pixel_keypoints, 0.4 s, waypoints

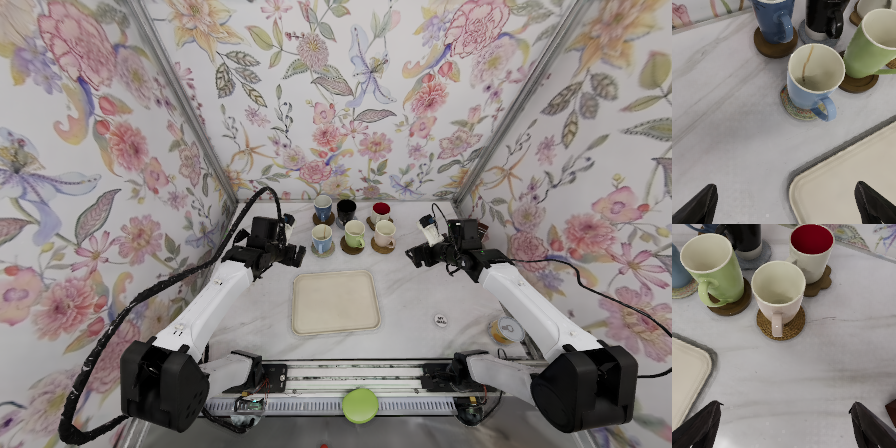R 286 83 738, -29 -1 96, 90 -33 27, 94. L -154 83 735, 25 1 97, 93 27 -24, 94. Camera 793, 0 -64 -77

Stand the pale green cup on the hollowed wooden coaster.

R610543500568547498597526502 L431543502467546496437527503
